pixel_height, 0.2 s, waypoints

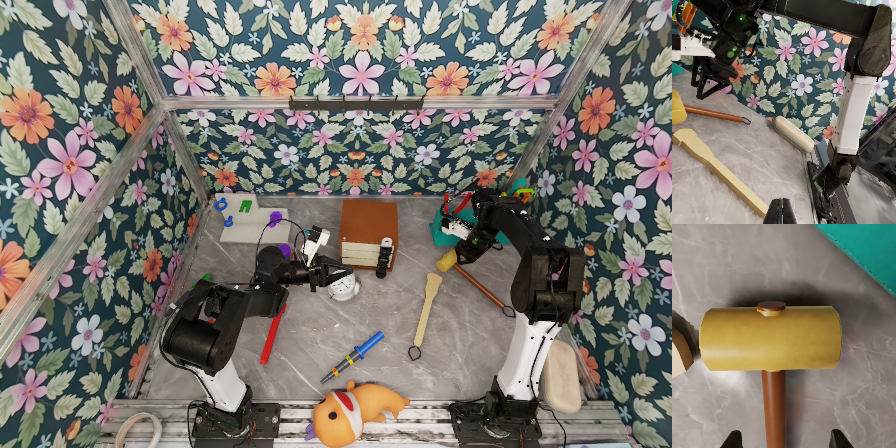R 391 810 537, -4 100 7, 78 -1 63, 43. L 23 673 408, 100 -5 1, -2 -56 -83, 0. Camera 889, 0 77 64, 100 1 0

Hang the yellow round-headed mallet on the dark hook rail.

R466259079498500500499 L347270216500500500500
